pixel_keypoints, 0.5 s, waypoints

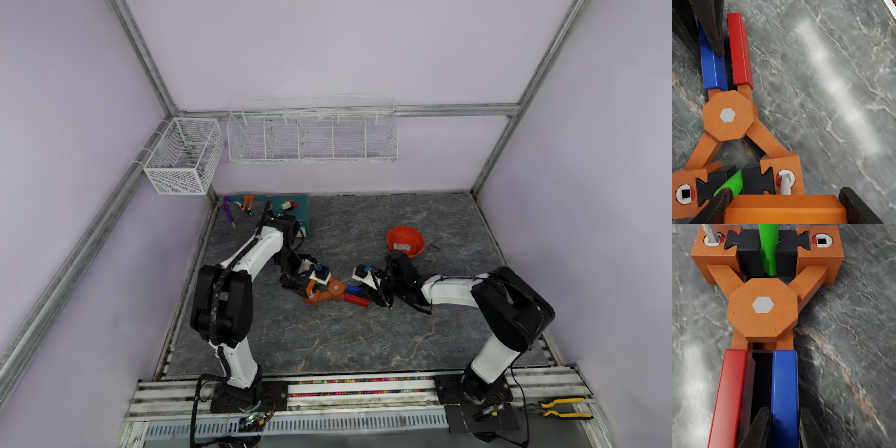R 83 219 903, -73 25 63, 28 -74 61, 16. L -79 188 834, 45 71 53, -42 70 -58, 66. Camera 873, 0 -63 -78

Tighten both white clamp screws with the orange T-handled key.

R555593504524602508525594497 L454550508467604511481579492
